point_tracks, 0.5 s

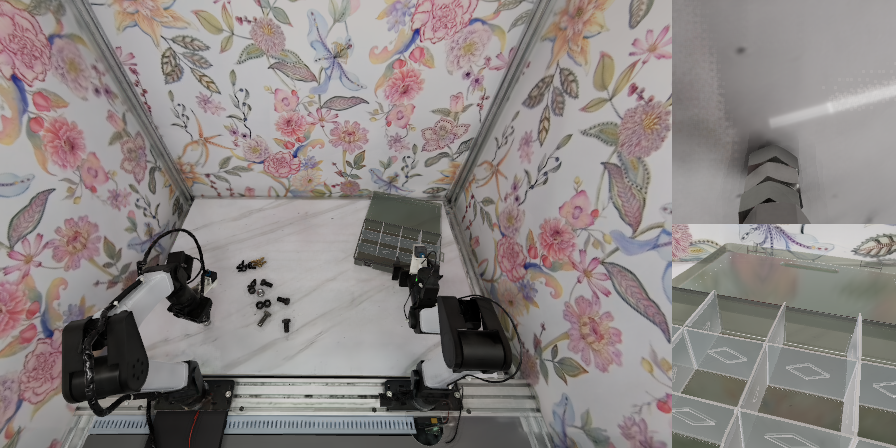R 251 122 933, 7 -54 84, 100 2 -7, 95. L -411 282 861, 1 65 76, 96 20 -18, 41. Camera 899, 0 -64 -77
0: (418.6, 287.5, 0.833)
1: (394.6, 260.4, 0.937)
2: (430.0, 261.5, 0.929)
10: (184.2, 299.2, 0.770)
11: (209.5, 319.5, 0.855)
12: (191.8, 314.2, 0.866)

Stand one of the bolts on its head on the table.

0: (418.7, 287.4, 0.833)
1: (394.6, 260.4, 0.937)
2: (430.0, 261.4, 0.929)
10: (178.6, 292.4, 0.742)
11: (205.4, 314.0, 0.828)
12: (186.9, 308.5, 0.839)
